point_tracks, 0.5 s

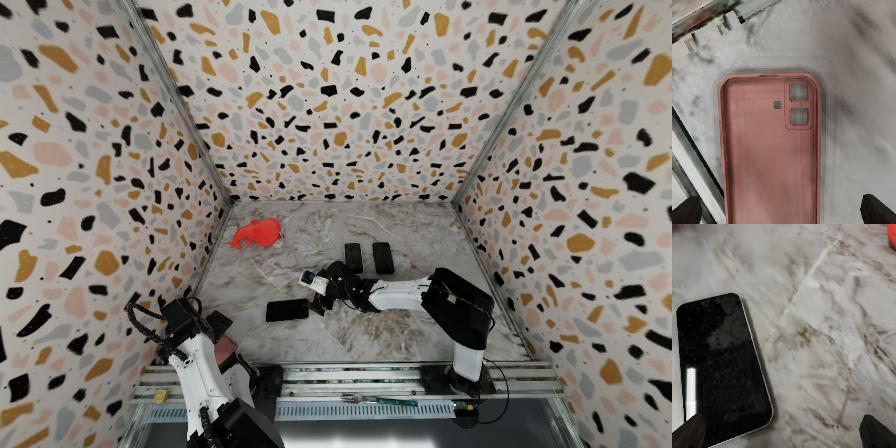R -89 237 757, -80 21 57, 23 -76 61, 93. L -385 350 663, -31 47 83, 45 -69 56, 94. Camera 794, 1 -64 -77
0: (337.9, 290.9, 0.689)
1: (305.0, 308.4, 0.722)
2: (315.0, 277.5, 0.791)
10: (201.7, 337.7, 0.564)
11: (223.4, 321.6, 0.695)
12: (194.1, 358.6, 0.631)

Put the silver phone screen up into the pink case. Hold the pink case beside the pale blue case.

0: (329.6, 292.5, 0.691)
1: (300.0, 319.0, 0.705)
2: (302.5, 285.7, 0.778)
10: (201.6, 337.7, 0.564)
11: (223.4, 321.6, 0.695)
12: (194.1, 358.7, 0.631)
